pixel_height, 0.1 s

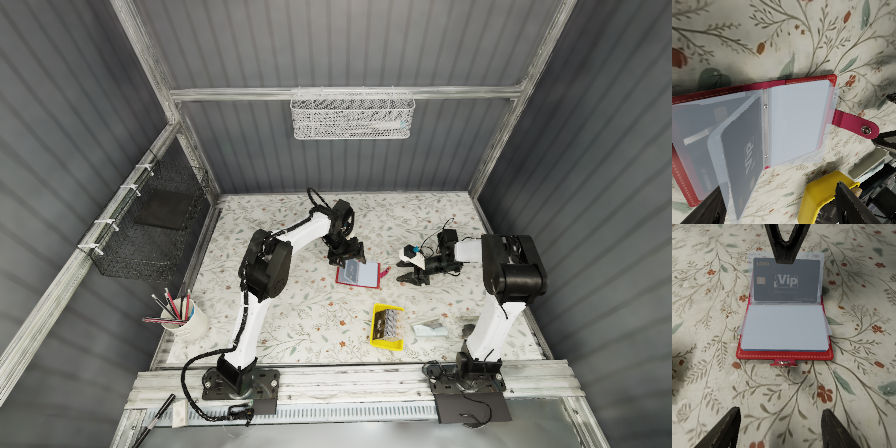R 212 831 477, -84 54 11, 14 2 99, 51. L 52 806 498, 47 87 -14, 87 -48 -8, 72. Camera 876, -1 77 64, 100 1 0

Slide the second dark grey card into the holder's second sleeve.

R400272045500500500499 L356259091505501494501
